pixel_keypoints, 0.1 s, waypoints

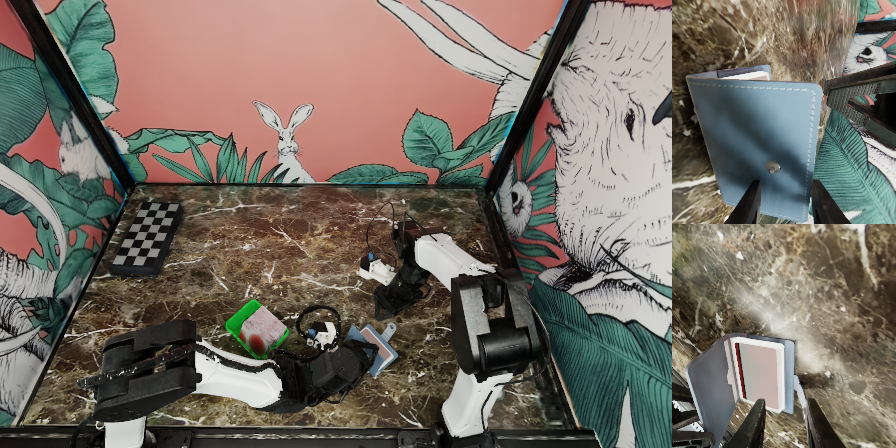R 111 208 876, -33 72 61, 73 -21 65, 29. L 73 284 820, 65 -7 76, 42 -80 -43, 35. Camera 881, 1 -63 -77

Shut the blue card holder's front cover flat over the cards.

R573577494539632487554619495 L509712524550669520537697523
